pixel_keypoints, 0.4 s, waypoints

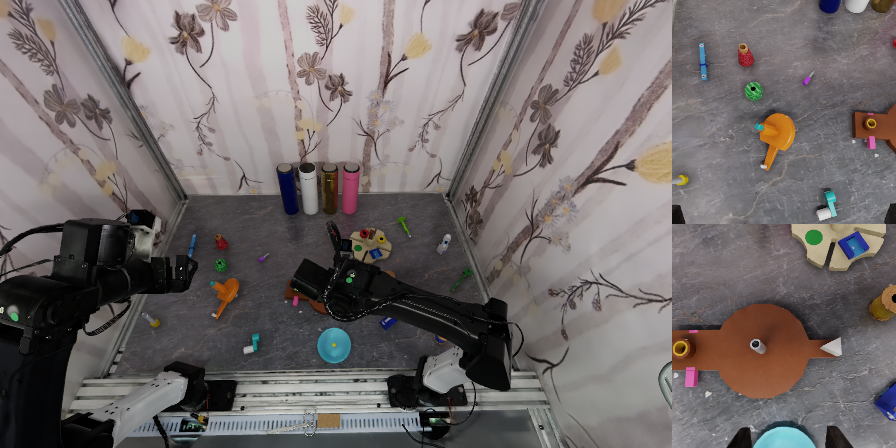R 13 155 729, 3 6 100, 99 10 -4, 37. L -346 88 589, 4 -4 100, 100 0 -4, 101. Camera 877, 0 -64 -77

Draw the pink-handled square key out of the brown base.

R452640617453614598470617599 L288583500362563500306563500
